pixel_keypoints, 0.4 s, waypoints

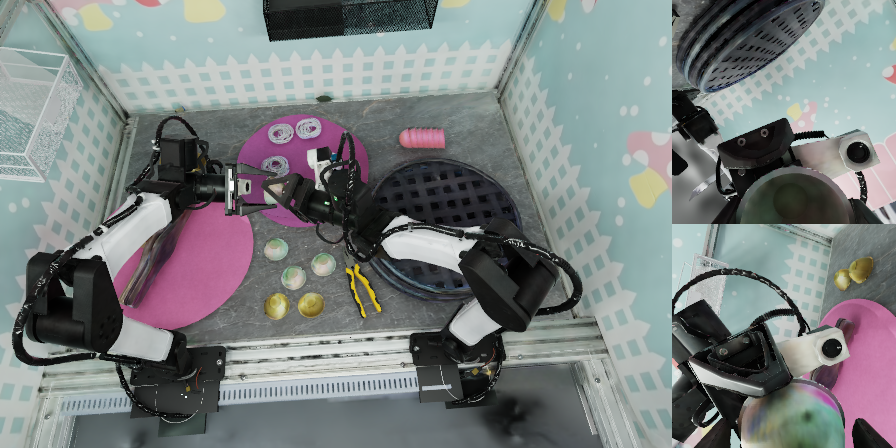R -122 -66 798, -90 -28 34, 27 27 93, 70. L -135 -69 802, 98 2 21, 5 -99 -16, 59. Camera 899, -2 -46 -89

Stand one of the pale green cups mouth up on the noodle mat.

R497481501434447499454472509 L370452505432433509430482509
